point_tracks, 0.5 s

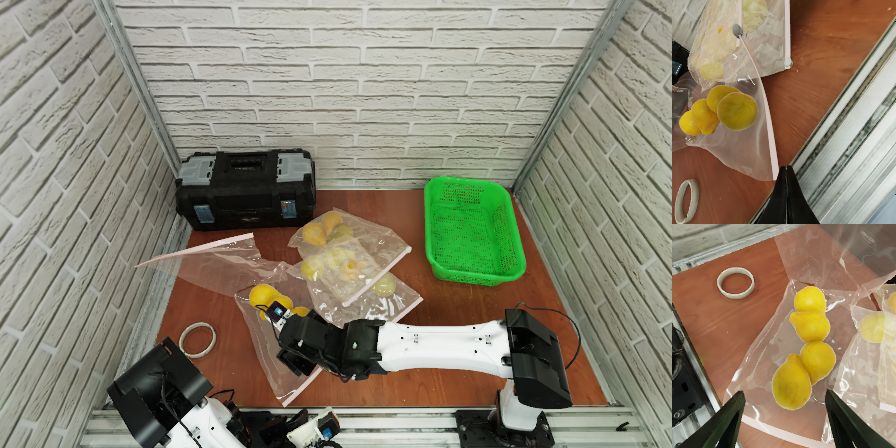R -91 246 744, -52 12 85, 57 -69 45, 70. L -71 401 718, 26 -18 95, 56 83 1, 0. Camera 883, 0 -63 -78
0: (320.8, 347.8, 0.642)
1: (280.8, 355.4, 0.724)
2: (306.5, 320.5, 0.764)
10: (278.2, 464.0, 0.605)
11: (304.8, 419.5, 0.719)
12: (299.5, 411.6, 0.718)

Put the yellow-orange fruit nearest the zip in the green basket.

0: (325.3, 354.8, 0.650)
1: (292.4, 365.8, 0.738)
2: (316.7, 330.5, 0.775)
10: (278.3, 464.0, 0.604)
11: (304.9, 419.5, 0.718)
12: (299.6, 411.6, 0.718)
